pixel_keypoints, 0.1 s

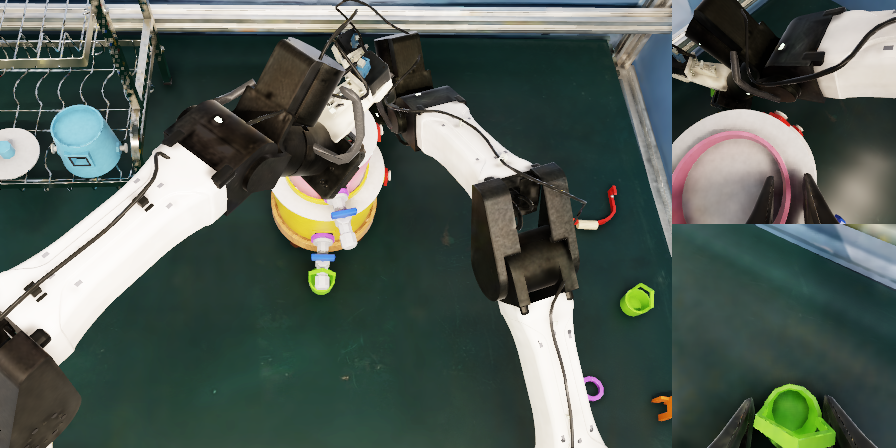R 24 -199 1036, -45 -21 87, 80 -52 29, 51. L 15 -90 755, 48 -9 87, 67 68 -29, 21. Camera 866, 5 -43 -90

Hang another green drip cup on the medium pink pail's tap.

R553326502495337500532305502 L459381493527401493501364494
